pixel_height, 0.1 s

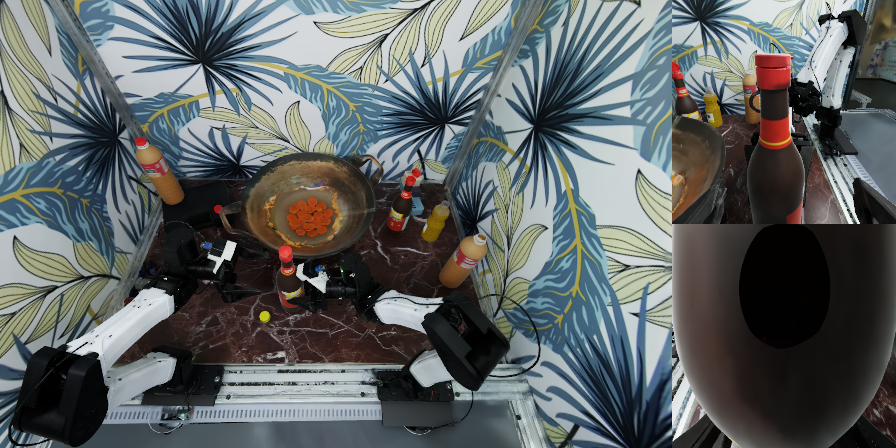R -83 746 331, -96 26 9, 10 3 99, 66. L -157 645 324, 100 1 -8, -8 -4 -100, 91. Camera 902, 3 81 59, 100 -4 0

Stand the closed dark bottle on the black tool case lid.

R295289156500500500460 L259272251502496499501
